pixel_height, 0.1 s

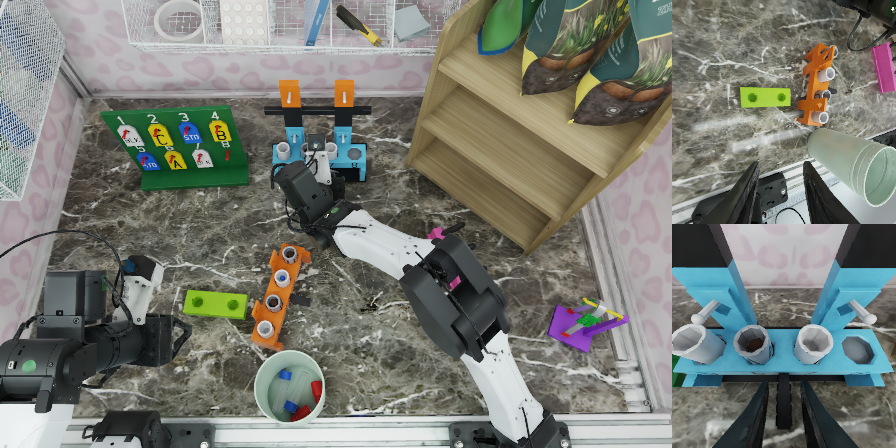R -29 833 479, -1 57 82, 100 0 1, 33. L -248 726 141, 34 88 32, 94 -32 -12, 42. Camera 896, 0 91 40, 100 -1 0

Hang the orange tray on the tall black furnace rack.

R319175060500500500501 L172330171500500500499
